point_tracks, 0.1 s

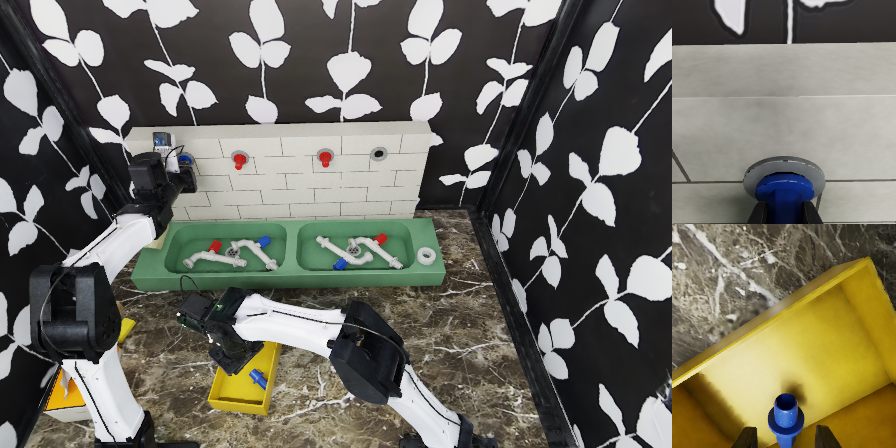R -207 292 811, -12 58 81, 63 -58 51, 34. L -386 -148 932, -4 -57 82, 100 -3 3, 18. Camera 889, 0 -67 -74
0: (236.4, 339.4, 0.715)
1: (232.2, 367.0, 0.798)
2: (250.8, 348.2, 0.825)
10: (166.8, 188.5, 0.834)
11: (190.3, 165.0, 0.933)
12: (175.1, 165.4, 0.932)

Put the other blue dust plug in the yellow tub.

0: (238.3, 334.4, 0.687)
1: (233.0, 360.0, 0.775)
2: (252.9, 341.2, 0.800)
10: (166.8, 188.5, 0.834)
11: (186.7, 165.2, 0.933)
12: (178.6, 165.3, 0.932)
